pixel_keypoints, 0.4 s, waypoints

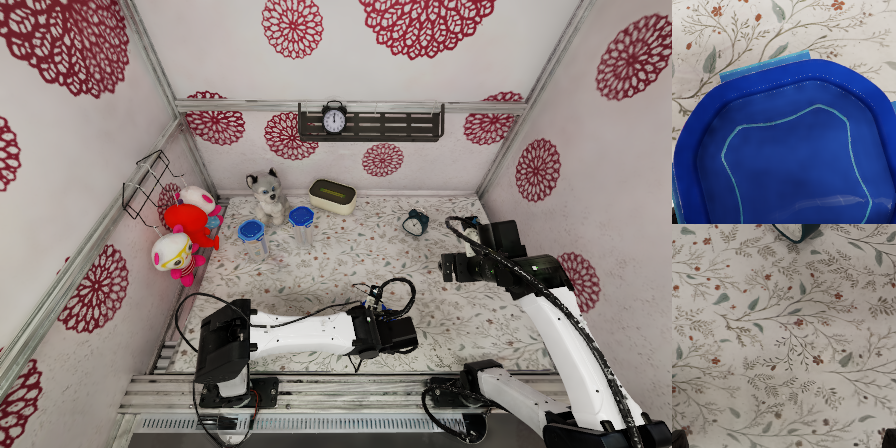R 319 104 717, -5 8 100, 100 -6 6, 92. L 87 280 747, 11 19 97, 97 20 -15, 93. Camera 879, 0 -64 -77

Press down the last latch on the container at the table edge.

R650566500601563499645558500 L532665478554660482509642482
